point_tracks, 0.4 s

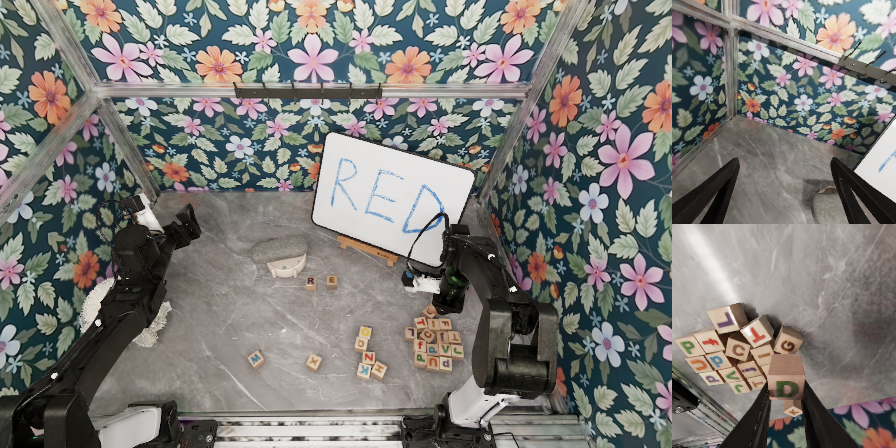R 271 208 879, 0 64 77, 35 -72 60, 29. L -384 -20 806, -11 -67 73, 95 -30 -13, 93. Camera 895, 0 -63 -78
0: (455.1, 281.4, 0.787)
1: (440.9, 314.2, 0.864)
2: (444.1, 297.7, 0.894)
10: (157.4, 253.2, 0.718)
11: (192.7, 208.1, 0.799)
12: (149.9, 222.8, 0.813)

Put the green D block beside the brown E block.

0: (425.3, 271.2, 0.801)
1: (413.8, 299.0, 0.887)
2: (418.2, 293.9, 0.897)
10: (157.4, 253.1, 0.718)
11: (192.6, 208.1, 0.799)
12: (149.8, 222.7, 0.813)
